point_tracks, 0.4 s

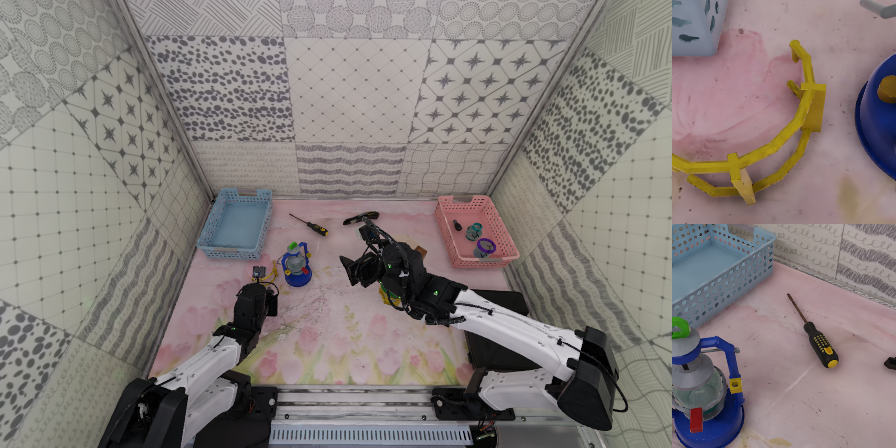R 54 72 736, -54 -35 77, 81 -45 37, 85. L -220 206 882, -4 -27 96, 100 4 5, 23. Camera 886, 1 -63 -77
0: (388.6, 274.4, 0.644)
1: (340.5, 262.0, 0.717)
2: (372.5, 242.3, 0.755)
10: (256.1, 312.9, 0.767)
11: (272.0, 290.9, 0.883)
12: (257.8, 290.4, 0.881)

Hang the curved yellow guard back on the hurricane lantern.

0: (388.7, 274.4, 0.644)
1: (340.5, 262.0, 0.717)
2: (372.5, 242.3, 0.755)
10: (258.9, 313.7, 0.779)
11: (268.8, 287.5, 0.892)
12: (254.3, 289.9, 0.886)
